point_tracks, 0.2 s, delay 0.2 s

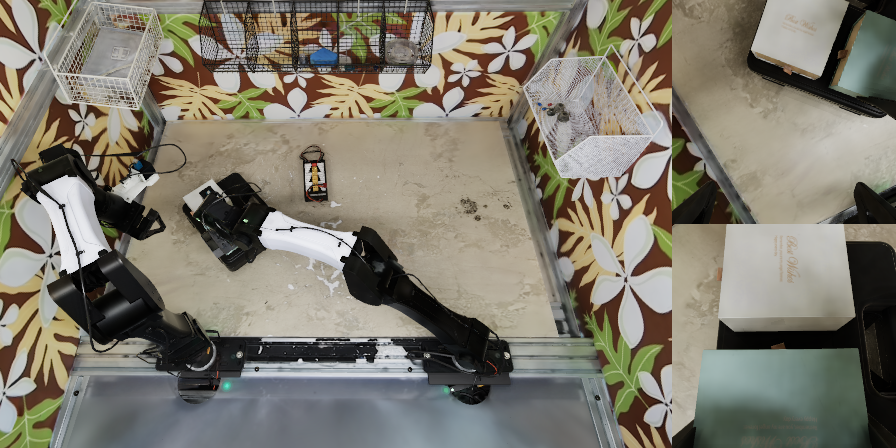R -266 13 960, -39 -2 92, 75 -58 31, 91. L -428 -11 853, 19 21 96, 87 41 -26, 94. Camera 928, -2 -49 -87
0: (237.7, 231.2, 0.850)
1: (211.5, 242.6, 0.943)
2: (248.6, 216.6, 0.977)
10: (102.7, 205.1, 0.738)
11: (163.7, 229.6, 0.838)
12: (125.7, 208.8, 0.868)

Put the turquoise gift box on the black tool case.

0: (238.3, 232.8, 0.862)
1: (213.1, 242.9, 0.956)
2: (248.4, 218.3, 0.989)
10: (102.7, 205.1, 0.737)
11: (163.7, 229.6, 0.838)
12: (125.5, 208.8, 0.868)
